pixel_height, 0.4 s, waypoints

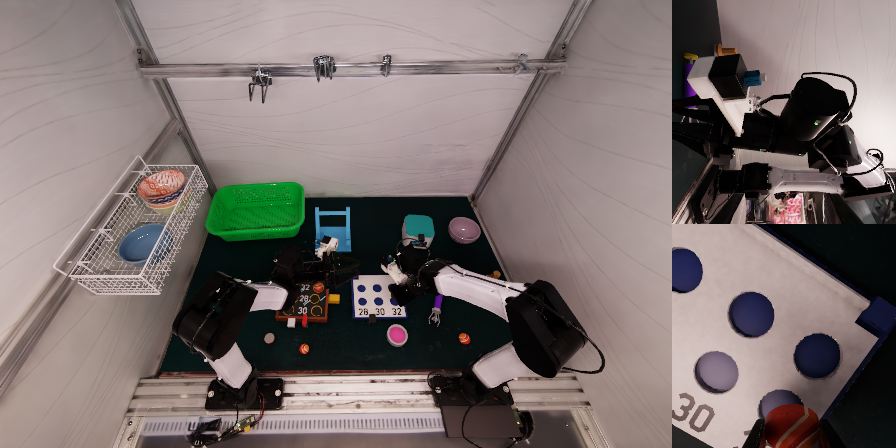R 195 817 397, -17 95 25, 84 0 55, 31. L 49 665 402, 100 0 9, 0 -100 0, 45. Camera 874, -1 76 65, 100 1 0

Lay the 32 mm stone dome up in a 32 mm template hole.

R397295052497501499496 L355268209500500500501
